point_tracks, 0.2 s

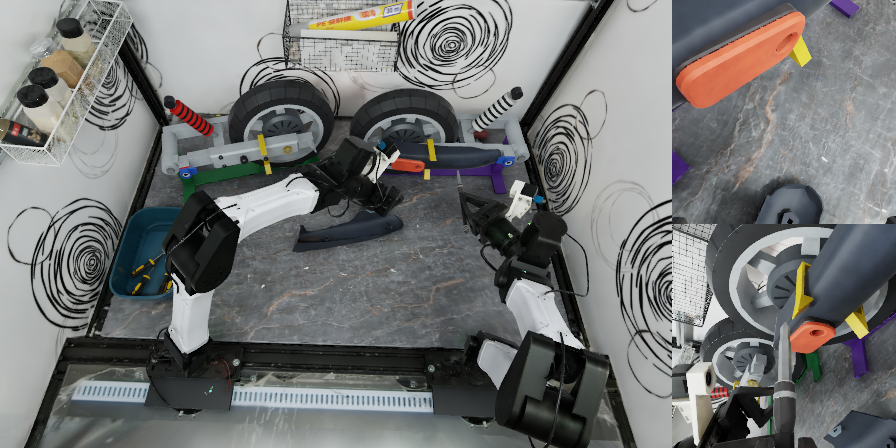R 282 -53 810, -49 -69 53, 35 41 84, 10. L 118 -83 889, 67 -1 74, 61 57 -54, 87. Camera 886, 0 -49 -87
0: (506.7, 238.8, 0.746)
1: (465.5, 196.6, 0.797)
2: (466.3, 202.9, 0.822)
10: (353.5, 186.0, 0.800)
11: (401.3, 201.4, 0.860)
12: (370.4, 178.0, 0.919)

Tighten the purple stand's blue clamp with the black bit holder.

0: (491.6, 244.5, 0.727)
1: (451.7, 203.0, 0.790)
2: (453.5, 207.2, 0.806)
10: (349.6, 192.4, 0.810)
11: (391.6, 215.7, 0.878)
12: (364.3, 188.2, 0.933)
